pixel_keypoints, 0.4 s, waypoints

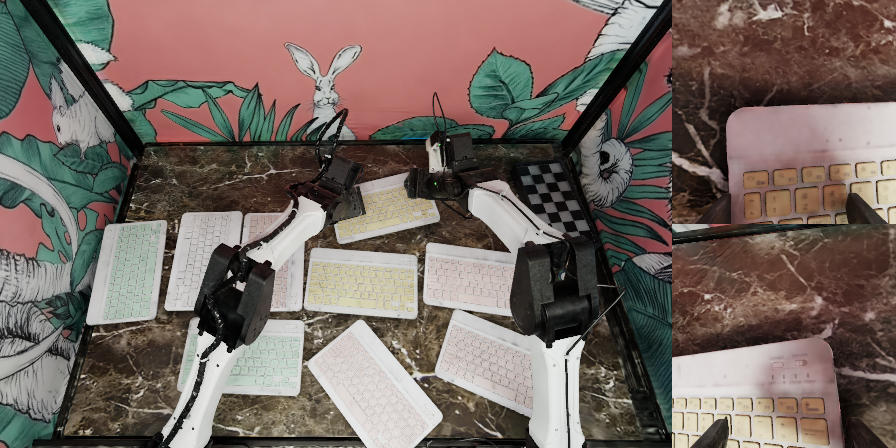R 200 -93 963, -26 -9 96, 96 5 27, 66. L 17 -42 980, 18 -3 98, 95 -25 -18, 66. Camera 865, -2 -48 -88

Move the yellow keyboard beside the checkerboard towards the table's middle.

R601453517559453514589456514 L504468493533458485502471495
